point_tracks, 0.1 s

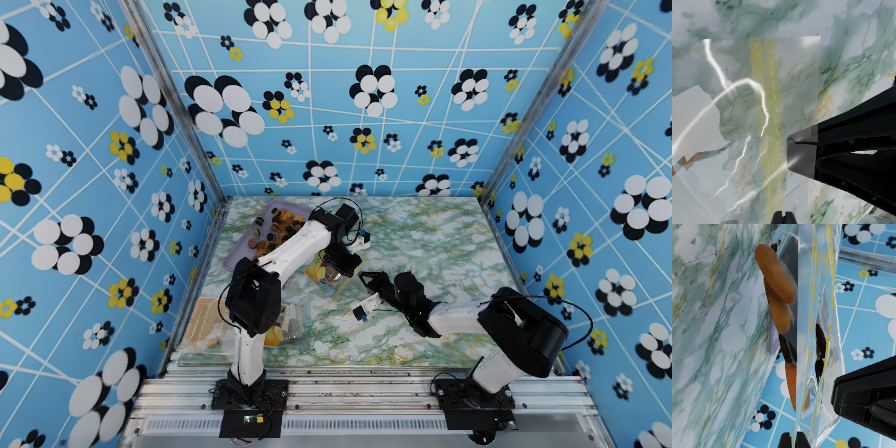R 82 161 865, -67 -35 66, -37 -62 -70, 3. L 43 154 846, 34 67 66, 66 33 -67, 2. Camera 886, -1 -63 -77
0: (392.8, 294.9, 0.786)
1: (363.2, 276.9, 0.873)
2: (361.0, 273.4, 0.857)
10: (336.8, 250.4, 0.767)
11: (352.6, 275.5, 0.838)
12: (347.6, 272.3, 0.853)

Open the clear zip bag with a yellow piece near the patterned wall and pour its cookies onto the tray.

0: (393.1, 294.2, 0.787)
1: (362.7, 275.0, 0.869)
2: (361.1, 272.0, 0.854)
10: (334.9, 248.4, 0.767)
11: (352.1, 273.7, 0.837)
12: (347.8, 270.8, 0.851)
